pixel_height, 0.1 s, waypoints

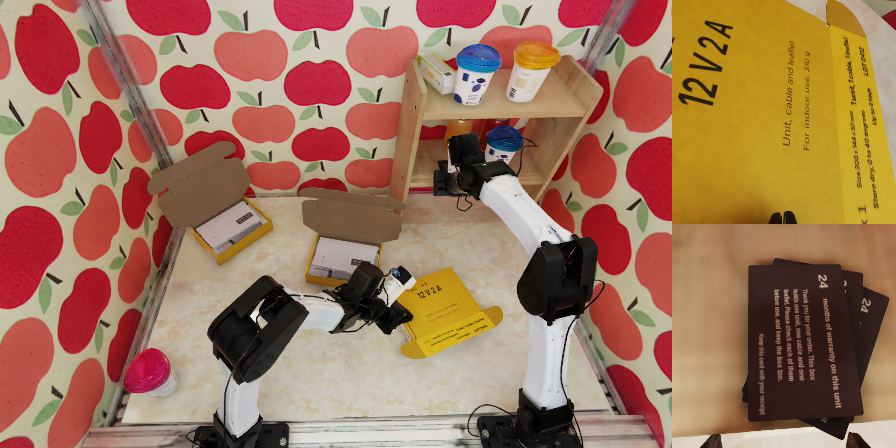R 303 672 702, 8 73 68, 100 -6 -5, 60. L 170 818 388, 83 55 9, 39 -46 -80, 0. Camera 888, -1 77 64, 100 1 0

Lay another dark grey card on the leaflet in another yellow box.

R452174233515505502501 L410309104504500497500
